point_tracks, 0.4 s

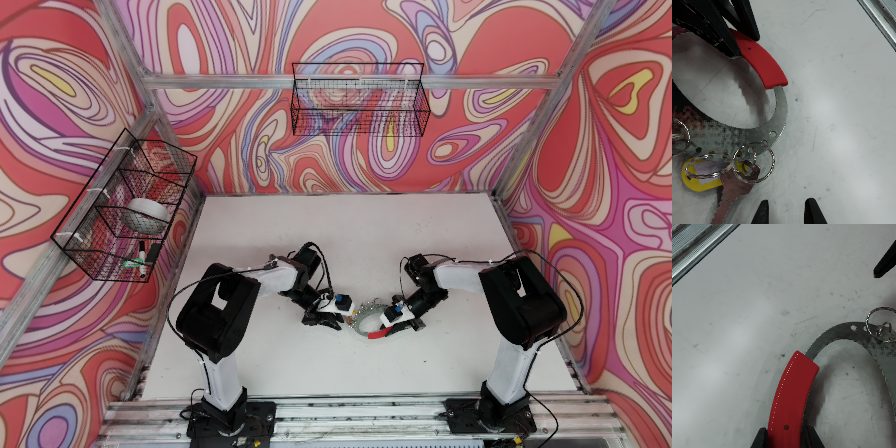R 138 289 857, -69 68 24, -50 -69 52, 18. L 6 270 857, 68 66 32, -36 68 -64, 19. Camera 880, 0 -63 -77
0: (419.9, 302.7, 0.829)
1: (390.9, 336.4, 0.848)
2: (382.7, 324.2, 0.867)
10: (307.0, 297.4, 0.819)
11: (335.6, 329.7, 0.845)
12: (340.7, 317.0, 0.870)

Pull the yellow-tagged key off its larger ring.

0: (428.0, 305.1, 0.823)
1: (397.9, 337.1, 0.846)
2: (393.4, 330.8, 0.858)
10: (303.3, 291.5, 0.806)
11: (332.5, 324.9, 0.831)
12: (339.0, 309.9, 0.858)
